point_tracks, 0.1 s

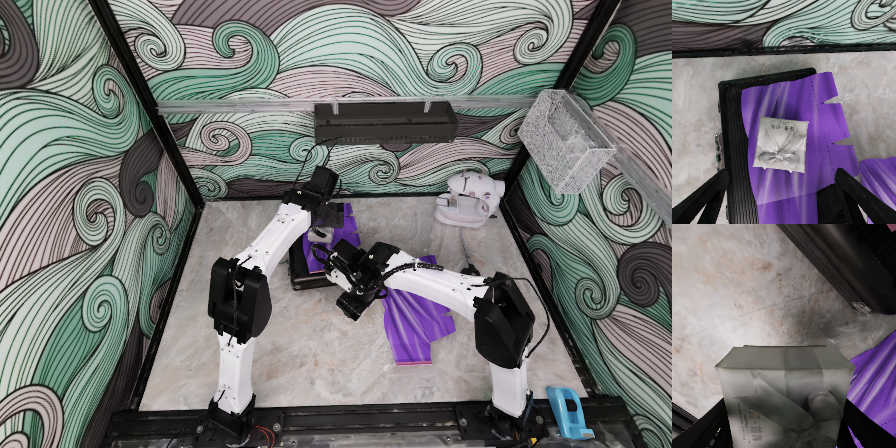R 54 211 851, -11 55 83, 65 -59 48, 70. L -46 -17 931, 3 9 100, 100 1 -3, 92. Camera 884, -1 -64 -77
0: (364.9, 286.3, 0.751)
1: (345.5, 316.3, 0.829)
2: (366.7, 292.1, 0.873)
10: (316.4, 213.1, 0.811)
11: (339.4, 218.4, 0.929)
12: (300.7, 217.9, 0.932)

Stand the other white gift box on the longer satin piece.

0: (365.7, 286.2, 0.752)
1: (346.2, 315.4, 0.831)
2: (367.4, 292.2, 0.873)
10: (316.4, 213.1, 0.811)
11: (339.4, 218.3, 0.929)
12: (300.6, 217.9, 0.932)
